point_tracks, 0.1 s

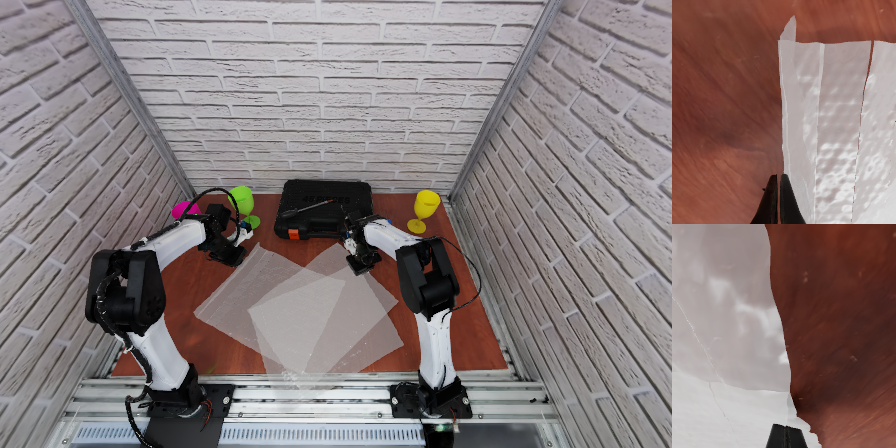R 90 167 881, -1 65 76, 88 -36 31, 0. L -327 132 853, 15 53 84, 91 25 -32, 2. Camera 805, 1 -63 -78
0: (365.0, 252.3, 0.790)
1: (359.4, 272.8, 0.878)
2: (364.2, 270.4, 0.884)
10: (220.8, 247.0, 0.753)
11: (242.3, 263.9, 0.850)
12: (237.2, 262.0, 0.857)

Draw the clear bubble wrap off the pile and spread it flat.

0: (364.7, 253.6, 0.795)
1: (359.2, 274.0, 0.883)
2: (364.0, 271.6, 0.889)
10: (219.3, 238.1, 0.777)
11: (240.1, 259.2, 0.864)
12: (237.0, 256.4, 0.874)
